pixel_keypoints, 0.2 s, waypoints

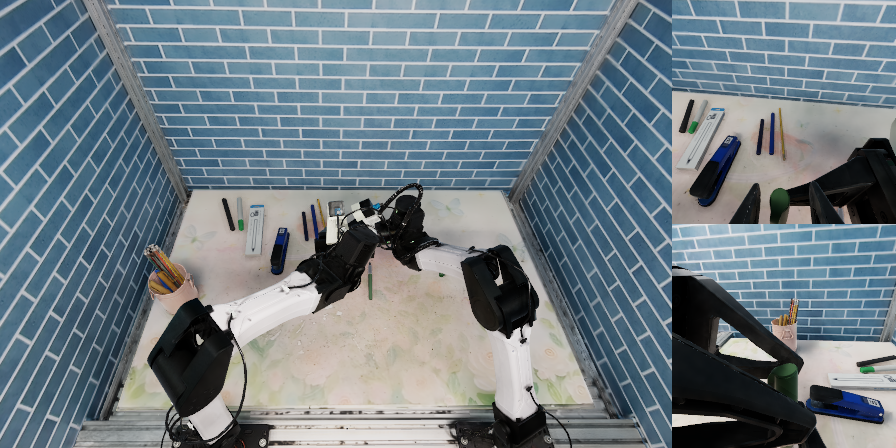R -1 36 860, -99 11 -10, -14 -75 65, 17. L -4 16 833, -12 -49 86, 99 -10 8, 33. Camera 888, 1 -64 -77

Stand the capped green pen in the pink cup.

R547513497501525504500516491 L504554499509508500484512498
